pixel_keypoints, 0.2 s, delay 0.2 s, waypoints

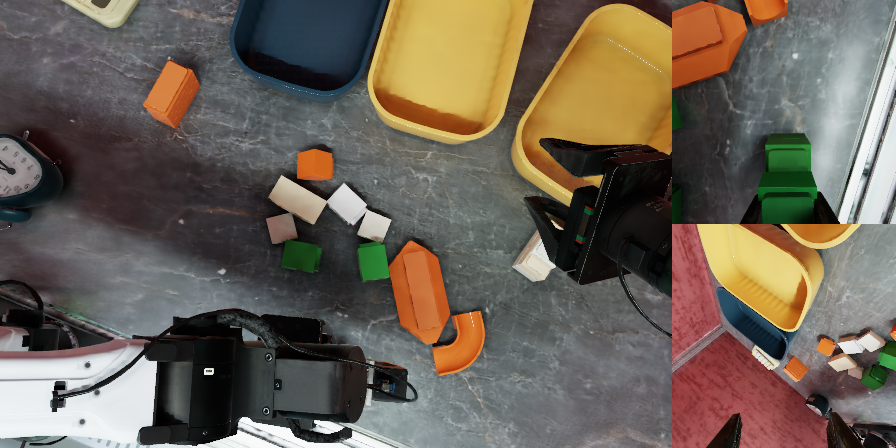R 184 -42 532, -42 -47 78, -7 87 48, 49. L -18 153 659, 35 17 92, -9 99 -14, 31. Camera 743, 2 -15 -99

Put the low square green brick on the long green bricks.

R824529500720369498701484502 L434721510483725511484697504
